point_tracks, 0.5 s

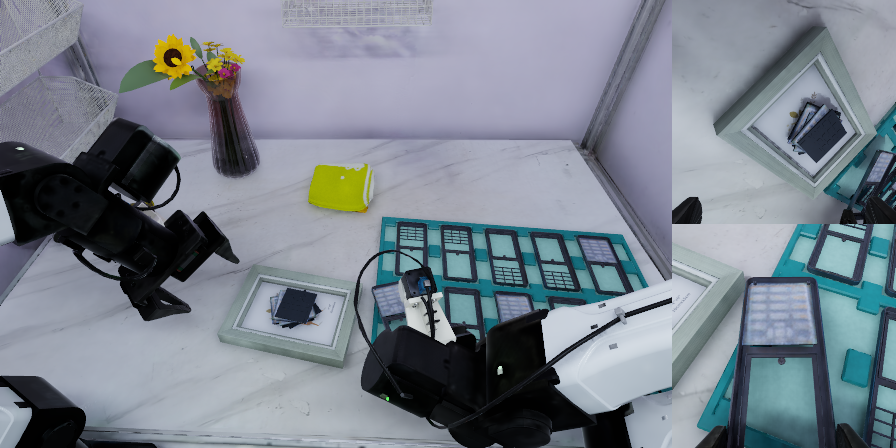R 104 161 565, -12 -5 99, 98 -18 11, 54. L -171 75 558, 38 46 80, 69 -71 8, 85. Camera 558, -2 -73 -68
0: (447.8, 382.2, 0.446)
1: (387.1, 350.4, 0.561)
2: (440.0, 338.6, 0.569)
10: (137.0, 242.0, 0.461)
11: (234.3, 252.1, 0.562)
12: (177.0, 309.8, 0.553)

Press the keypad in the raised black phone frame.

0: (429.6, 377.7, 0.460)
1: (390.6, 336.2, 0.580)
2: (434.8, 336.1, 0.578)
10: (104.2, 252.3, 0.472)
11: (214.0, 249.1, 0.560)
12: (165.7, 306.4, 0.572)
